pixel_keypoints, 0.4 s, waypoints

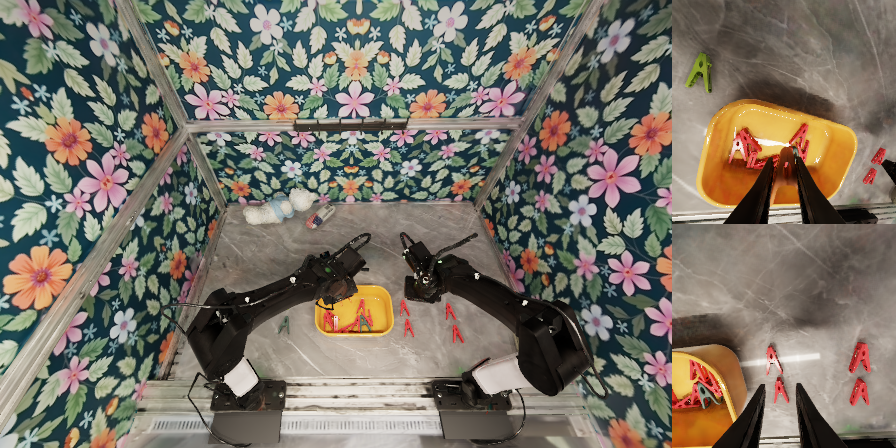R 252 228 857, 1 48 88, 99 12 -7, 31. L 19 211 839, 17 36 92, 92 -39 -1, 22. Camera 904, -1 -63 -77

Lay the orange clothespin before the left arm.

R537594501520599506538605510 L453597520471603515461606520
